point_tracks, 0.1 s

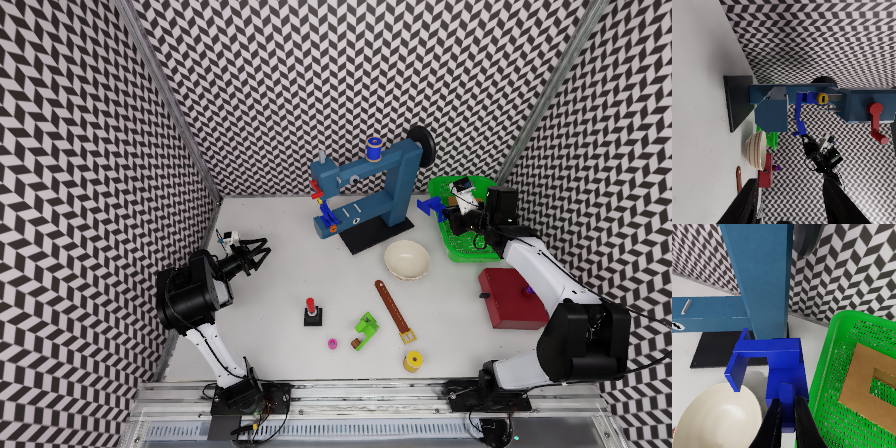R 331 -37 853, -32 -28 91, 90 -37 21, 12. L -218 69 887, 79 -49 37, -1 -62 -78, 45. Camera 884, -2 -63 -78
0: (479.3, 222.5, 0.745)
1: (443.6, 213.3, 0.850)
2: (452.4, 209.4, 0.857)
10: (228.6, 267.6, 0.843)
11: (262.7, 240.3, 0.862)
12: (267.0, 252.2, 0.913)

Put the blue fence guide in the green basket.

0: (491.8, 223.9, 0.756)
1: (455.9, 222.7, 0.866)
2: (460.9, 220.2, 0.872)
10: (228.6, 267.6, 0.842)
11: (262.7, 240.3, 0.862)
12: (267.1, 252.2, 0.913)
